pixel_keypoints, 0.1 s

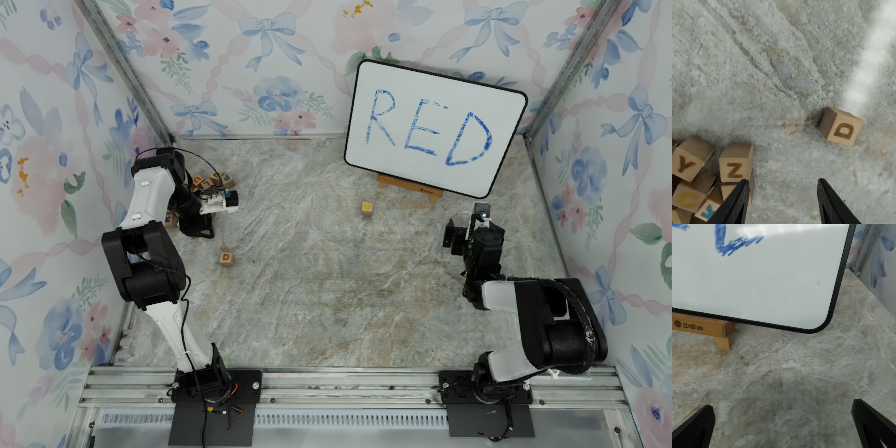R 348 2 1010, 16 -59 79, 99 7 -15, 93. L -329 8 1007, 20 48 85, 28 81 -52, 47. Camera 972, -2 -48 -88

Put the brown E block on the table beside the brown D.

R639546500 L341455509366510507357479509
